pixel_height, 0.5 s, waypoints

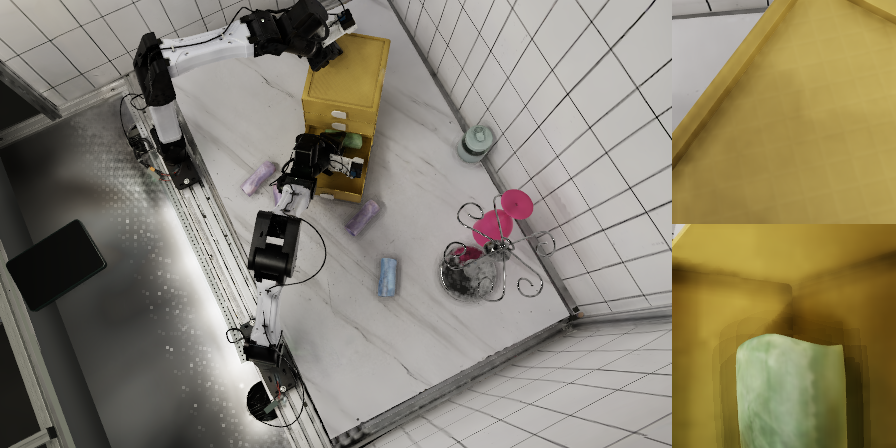R 14 1353 550, 56 49 67, -11 84 -53, 47. L 4 1155 707, 64 73 26, 38 0 -93, 0. Camera 1391, 0 97 23, 100 0 0

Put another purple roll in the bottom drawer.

R334153135491489495501 L336054227499500503500
